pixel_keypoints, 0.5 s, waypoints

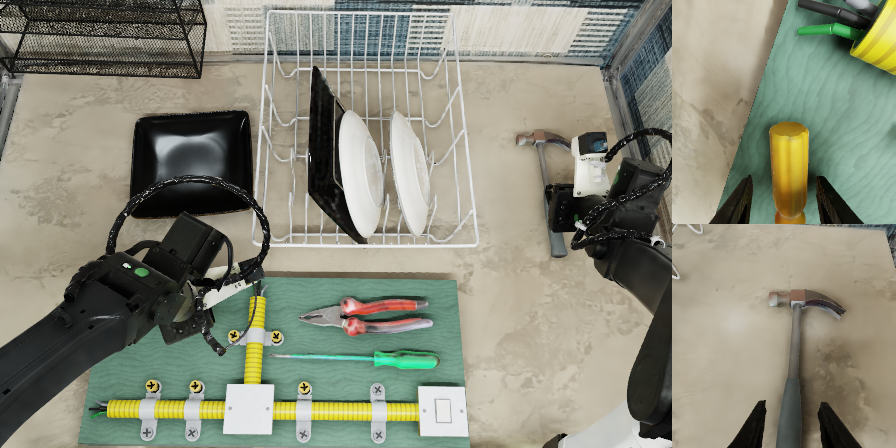R 367 -53 931, -6 -39 92, 100 -5 4, 38. L -212 112 833, -6 16 99, 38 91 -12, 44. Camera 881, 2 -42 -91

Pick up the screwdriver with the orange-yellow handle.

R761497499706460501743458502 L336615504361653502344588503
